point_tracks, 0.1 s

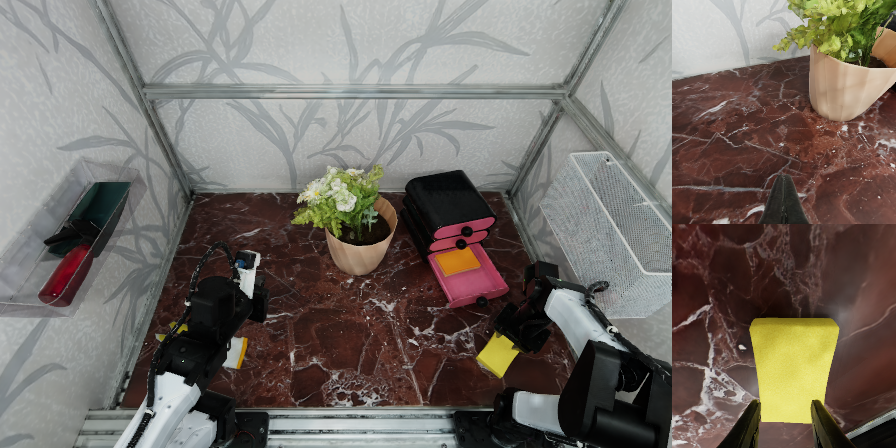R 418 283 835, 0 62 78, 69 57 -45, 37. L -168 128 771, 27 -38 88, 95 23 -20, 0. Camera 882, 0 -64 -77
0: (529.5, 320.2, 0.741)
1: (497.0, 331.8, 0.848)
2: (518.4, 348.6, 0.822)
10: (232.2, 313.9, 0.665)
11: (265.1, 282.3, 0.769)
12: (257.0, 280.0, 0.773)

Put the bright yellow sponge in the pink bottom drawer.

0: (529.0, 321.0, 0.742)
1: (496.9, 333.5, 0.847)
2: (518.1, 350.1, 0.822)
10: (232.3, 314.0, 0.665)
11: (265.1, 282.3, 0.769)
12: (257.0, 280.0, 0.773)
